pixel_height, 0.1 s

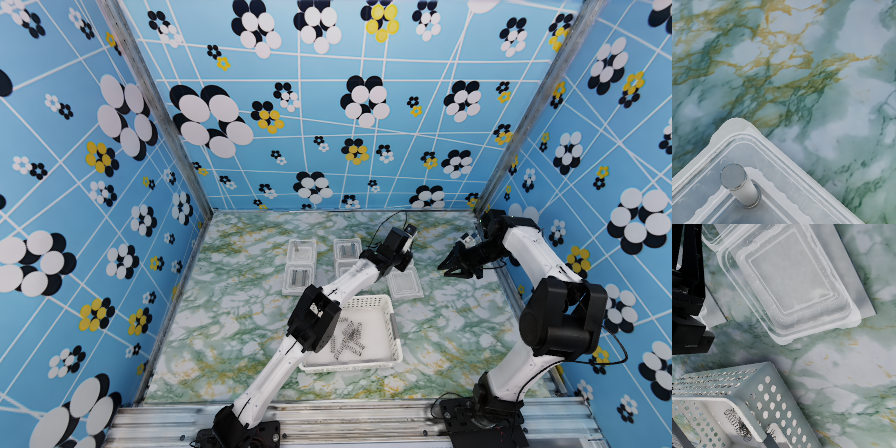R 331 714 448, -56 82 8, 73 54 -41, 25. L 243 806 577, 52 61 59, 75 1 -67, 11. Camera 878, 1 75 66, 100 -1 0

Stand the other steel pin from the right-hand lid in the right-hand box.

R445270164500500500499 L402255059498500501489
